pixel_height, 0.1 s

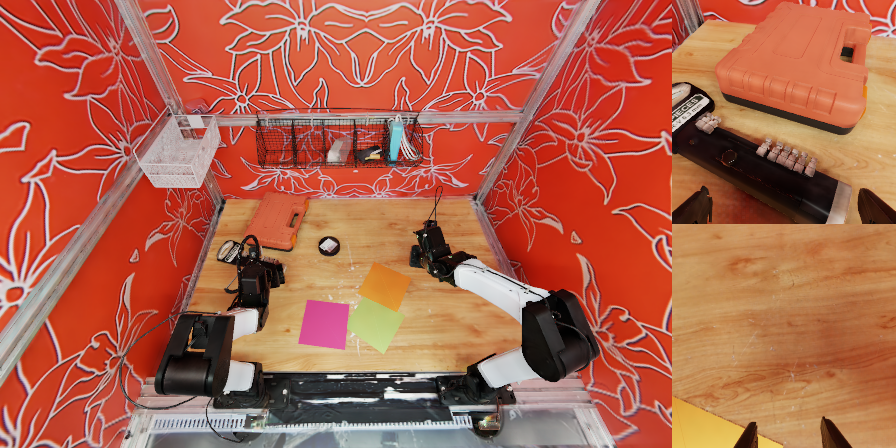R 277 757 504, 7 74 67, 99 3 -14, 34. L -245 786 478, -14 43 89, 99 -2 16, 87. Camera 873, 0 77 64, 100 1 0

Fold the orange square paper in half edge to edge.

R412257111482513503499
